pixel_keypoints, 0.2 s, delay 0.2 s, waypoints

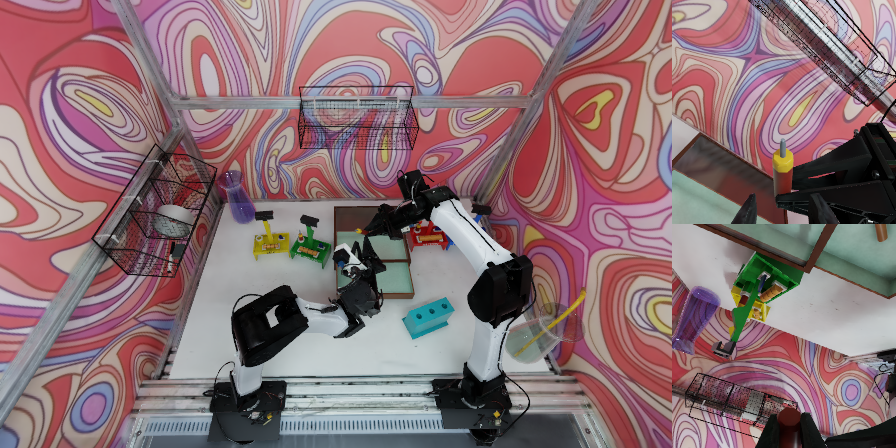R 97 25 825, -76 38 53, 20 91 -36, 13. L 73 55 781, -5 -85 53, 75 -38 -54, 27. Camera 885, -1 -64 -77

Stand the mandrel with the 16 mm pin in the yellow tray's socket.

R567489503531508501533519504 L529580514533516510517526515
